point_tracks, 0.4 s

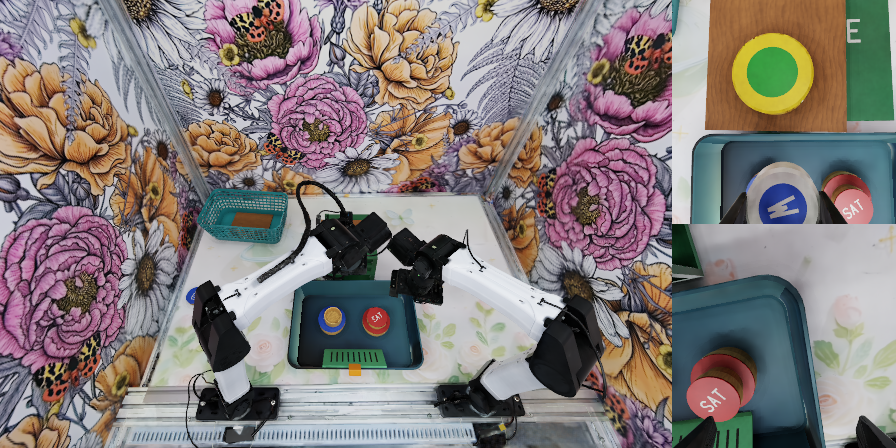R 203 192 797, 2 53 85, 98 16 -12, 82. L 20 98 769, -1 19 98, 100 4 1, 41. Camera 886, -2 -64 -77
0: (421.5, 278.8, 0.696)
1: (392.3, 291.9, 0.803)
2: (430.6, 299.0, 0.791)
10: (345.7, 258.3, 0.651)
11: (355.3, 262.4, 0.769)
12: (331.9, 261.4, 0.769)

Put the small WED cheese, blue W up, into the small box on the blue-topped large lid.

0: (421.0, 278.9, 0.697)
1: (392.2, 292.2, 0.805)
2: (430.5, 299.4, 0.792)
10: (340.3, 282.5, 0.641)
11: (348.8, 280.2, 0.760)
12: (329.1, 280.5, 0.759)
